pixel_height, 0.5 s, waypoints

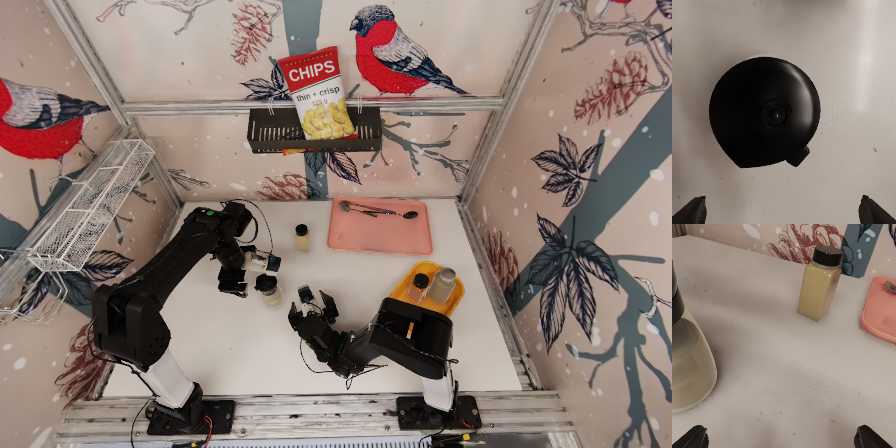R -88 812 400, -33 31 89, 92 -10 38, 77. L -252 731 419, 10 99 -2, -4 -1 -100, 81. Camera 883, -1 76 65, 100 1 0

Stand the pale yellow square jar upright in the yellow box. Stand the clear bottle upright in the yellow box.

R310262124491515509493 L245281147508491461501
